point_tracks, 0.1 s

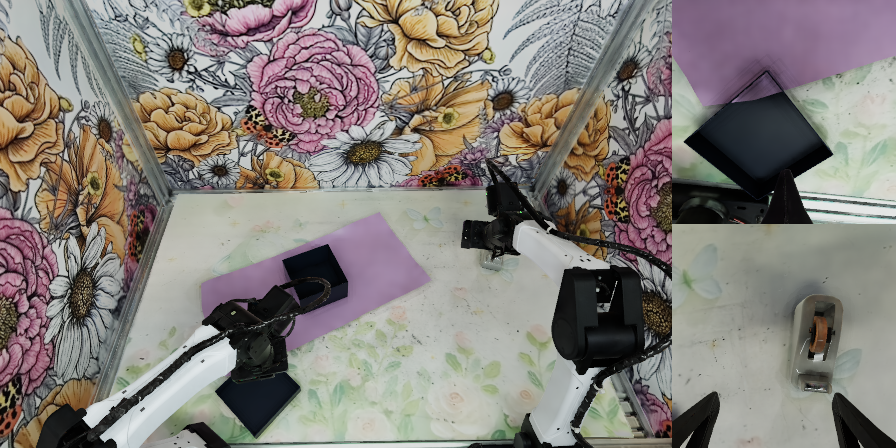R 373 42 991, 12 16 98, 98 13 -14, 83. L -141 290 795, 0 54 84, 98 -15 10, 0. Camera 894, 0 -64 -77
0: (498.4, 234.7, 0.874)
1: (464.0, 238.2, 0.999)
2: (506.4, 243.7, 0.984)
10: (255.7, 352.5, 0.694)
11: (270.6, 367.4, 0.796)
12: (260.7, 369.3, 0.794)

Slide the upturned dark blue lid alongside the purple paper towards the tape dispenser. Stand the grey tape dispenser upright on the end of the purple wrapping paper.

0: (507.1, 233.4, 0.864)
1: (471.8, 233.1, 0.990)
2: (515.0, 240.1, 0.974)
10: (255.1, 358.9, 0.694)
11: (269.4, 371.4, 0.798)
12: (259.4, 372.9, 0.796)
